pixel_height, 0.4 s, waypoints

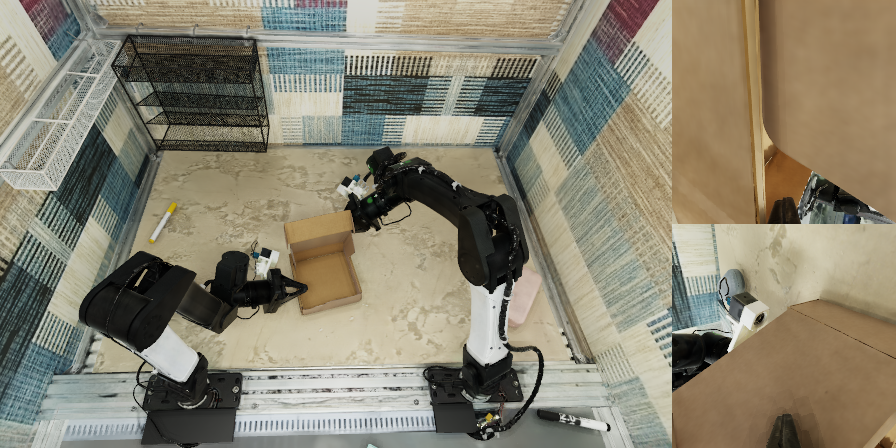R 23 740 491, -77 59 -24, 58 81 12, 0. L -61 825 377, 89 36 27, 35 -93 11, 0. Camera 882, 2 82 57, 100 -3 0

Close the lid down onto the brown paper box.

R334250139501492474500 L301292051493499503500
